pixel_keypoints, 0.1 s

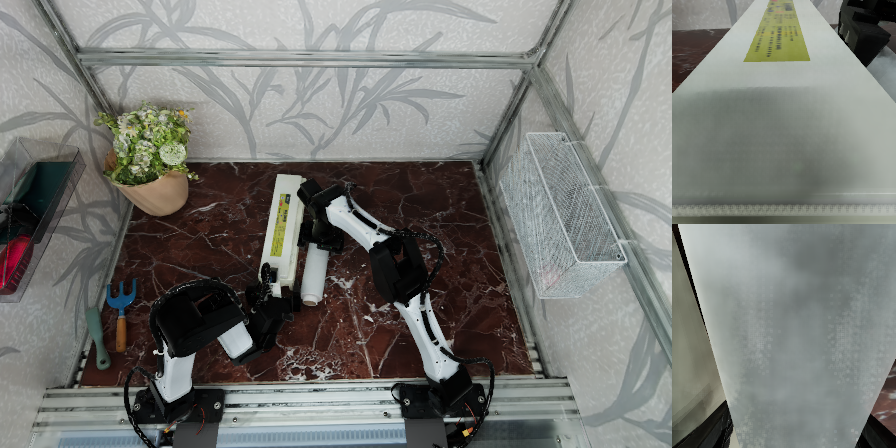R -50 72 1100, -17 53 83, 98 20 7, 78. L -158 157 1046, 5 -59 81, 100 7 -1, 95. Camera 991, 3 -54 -84

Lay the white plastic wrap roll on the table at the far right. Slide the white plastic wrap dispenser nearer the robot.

R489505500467533500498543500 L434638501463588500421584501
